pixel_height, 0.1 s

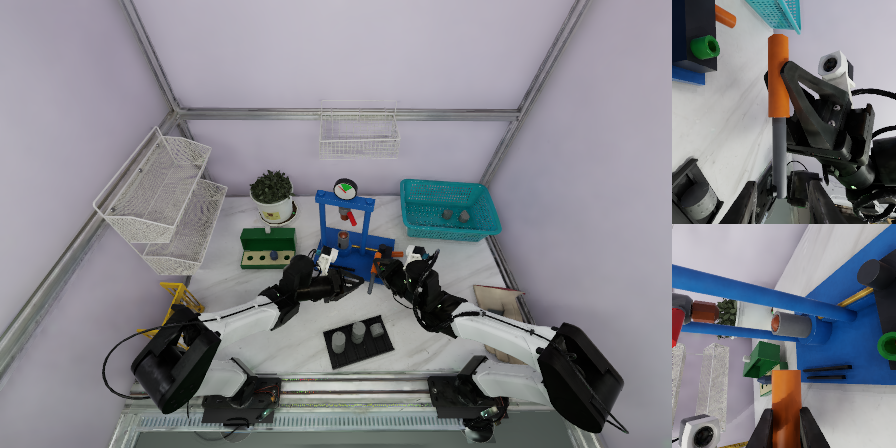R 129 708 426, -51 36 78, 44 89 -12, 18. L 62 696 356, 93 26 25, 29 -95 -11, 33. Camera 869, 0 77 63, 100 0 0

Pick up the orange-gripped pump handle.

R378263164501500500482 L357283173500500500501
